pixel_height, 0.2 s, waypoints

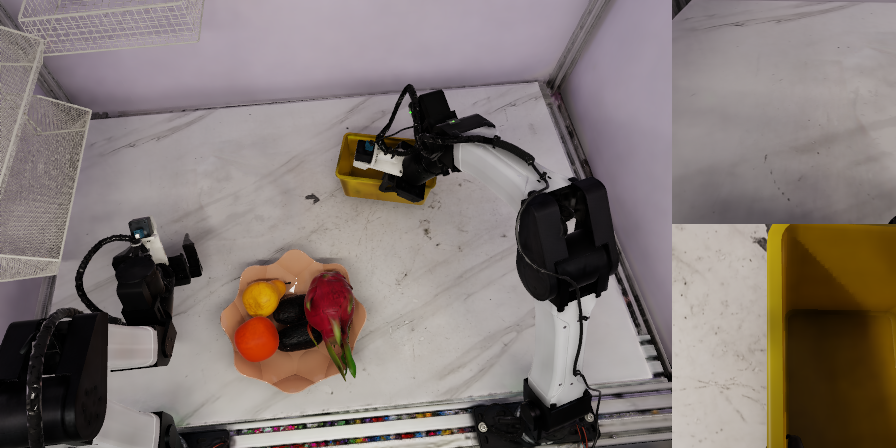R 89 788 495, -51 85 15, 17 -7 98, 3. L -340 805 376, -22 42 88, 98 6 21, 93. Camera 869, -1 89 46, 100 1 0

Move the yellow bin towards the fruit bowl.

R358189103506478505497
